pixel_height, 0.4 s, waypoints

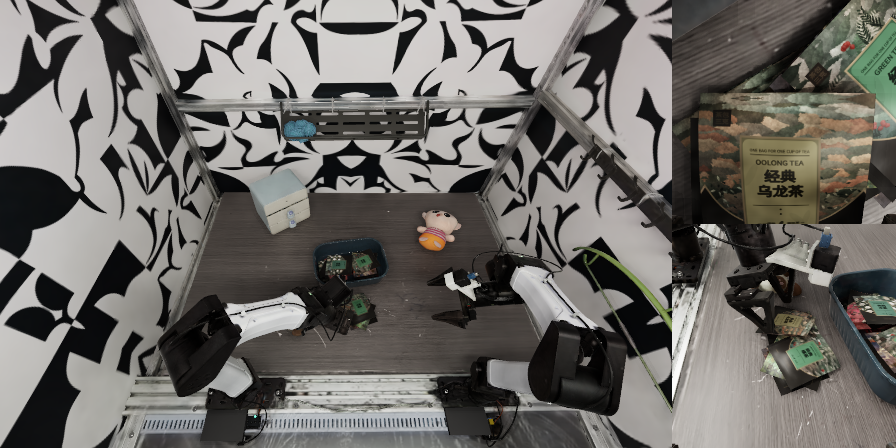R 257 698 310, -91 40 6, 7 0 100, 86. L -9 845 322, 22 94 27, 91 -10 -41, 86. Camera 883, 0 78 63, 100 0 0

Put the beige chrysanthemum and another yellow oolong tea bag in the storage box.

R435300185500500500501 L333319017499498501501
